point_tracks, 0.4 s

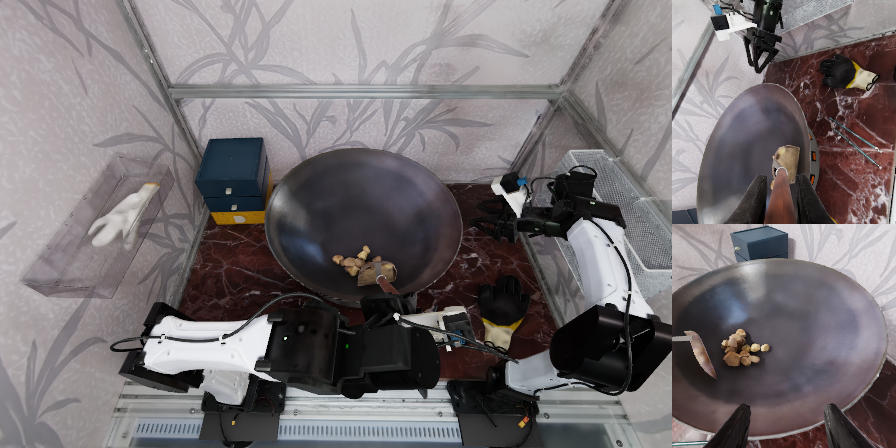R 343 -23 740, -75 -12 65, 55 -66 51, 50. L 126 134 504, 60 -23 77, 29 95 5, 19. Camera 881, -1 -60 -80
0: (536.8, 220.1, 0.663)
1: (473.6, 224.1, 0.723)
2: (482.7, 205.3, 0.758)
10: (376.1, 344.0, 0.412)
11: (415.9, 316.6, 0.505)
12: (409.2, 294.3, 0.503)

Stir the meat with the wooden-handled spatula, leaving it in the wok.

0: (536.8, 220.2, 0.663)
1: (473.6, 224.2, 0.723)
2: (482.6, 205.3, 0.758)
10: (369.5, 344.6, 0.471)
11: (404.8, 313.0, 0.563)
12: (402.1, 302.9, 0.560)
